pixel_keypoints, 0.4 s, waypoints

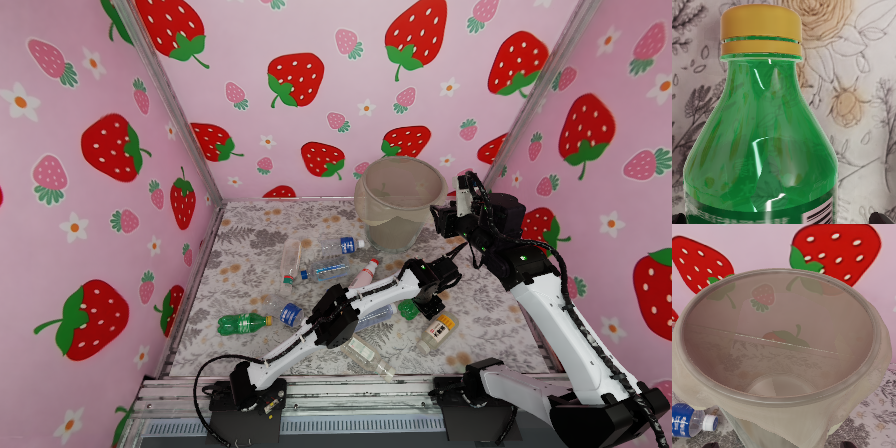R 278 -43 699, -23 -48 85, 97 -20 15, 55. L 276 251 880, 25 49 84, 55 64 -54, 82. Camera 883, -1 -64 -77

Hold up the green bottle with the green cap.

R638510500595479501619471499 L582603532591635533572602525
